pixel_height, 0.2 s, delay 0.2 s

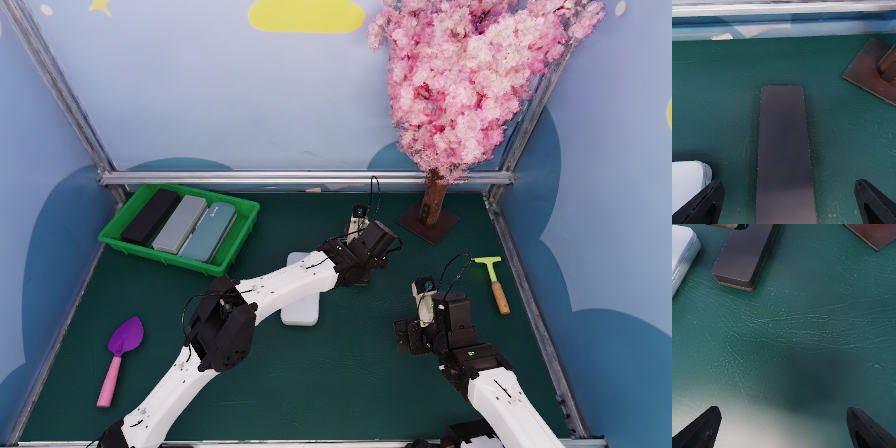R 192 790 388, -15 74 66, 98 0 22, 92. L 68 782 589, 7 63 78, 100 -4 -6, 92. Camera 891, 1 76 65, 100 -2 0

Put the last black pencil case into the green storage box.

R418323101 L357253084497497505500
